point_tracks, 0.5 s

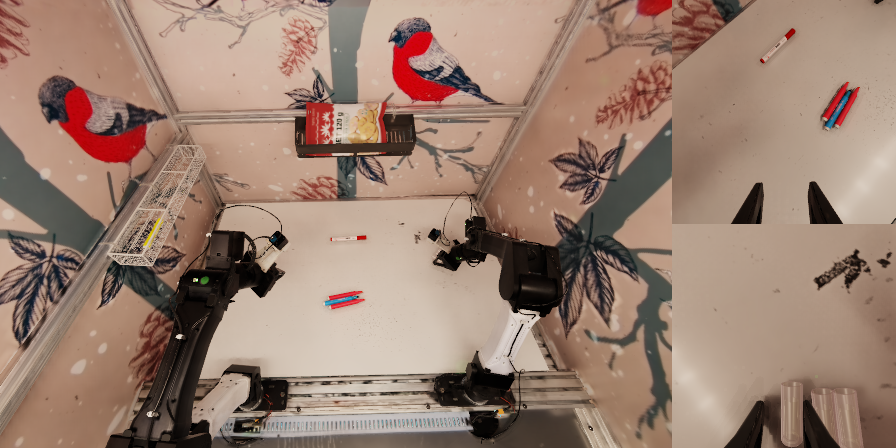R 378 133 1008, -37 32 87, 64 -60 49, 28. L -157 121 715, 39 6 92, 73 58 -35, 30. Camera 881, -1 -64 -77
0: (463.2, 252.5, 0.903)
1: (435.1, 264.2, 0.996)
2: (441.0, 255.7, 1.019)
10: (244.2, 275.5, 0.605)
11: (282.6, 276.2, 0.706)
12: (270.2, 264.1, 0.724)

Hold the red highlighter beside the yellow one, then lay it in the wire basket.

0: (463.2, 253.1, 0.903)
1: (435.2, 264.9, 0.996)
2: (441.2, 256.4, 1.020)
10: (292.6, 284.7, 0.683)
11: (324.1, 289.9, 0.774)
12: (315.2, 275.8, 0.796)
